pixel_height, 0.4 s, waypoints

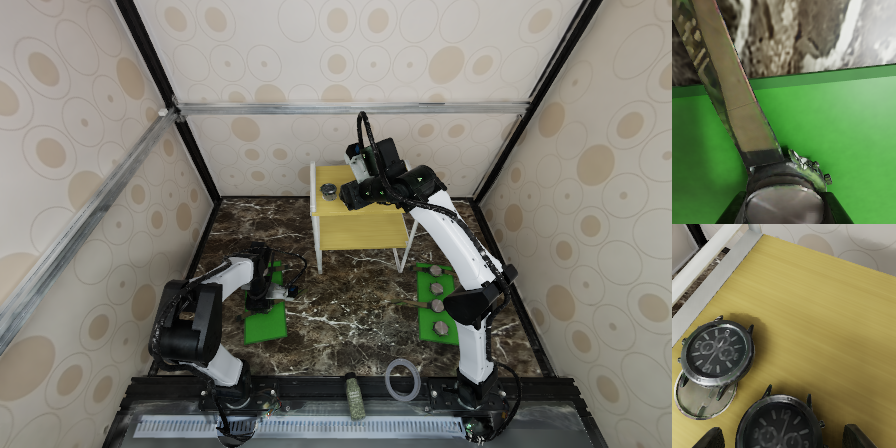R 47 518 542, -42 66 62, 85 3 53, 62. L -226 846 365, 0 100 -1, 7 -1 -100, 39. Camera 876, 1 77 64, 100 -1 0

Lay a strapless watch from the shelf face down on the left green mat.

R351193352500501500494 L264304029500500500497
